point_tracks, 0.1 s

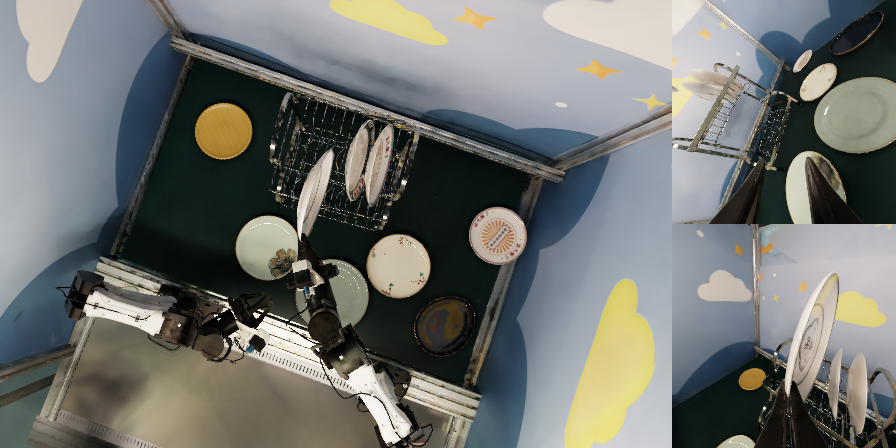R -68 33 958, -28 -96 5, 96 -28 -9, 5. L -181 201 1219, 85 -45 29, 10 67 74, 42. Camera 1457, 0 -7 -100
0: (318.8, 296.6, 0.951)
1: (297.1, 241.7, 0.959)
2: (308.6, 238.4, 0.956)
10: (224.9, 324.3, 1.184)
11: (269.3, 307.2, 1.242)
12: (264.3, 294.2, 1.196)

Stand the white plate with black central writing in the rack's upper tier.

0: (324.0, 276.6, 0.945)
1: (300.9, 222.5, 0.957)
2: (310.1, 219.3, 0.957)
10: (228.7, 324.3, 1.206)
11: (272.3, 307.2, 1.262)
12: (268.7, 297.3, 1.210)
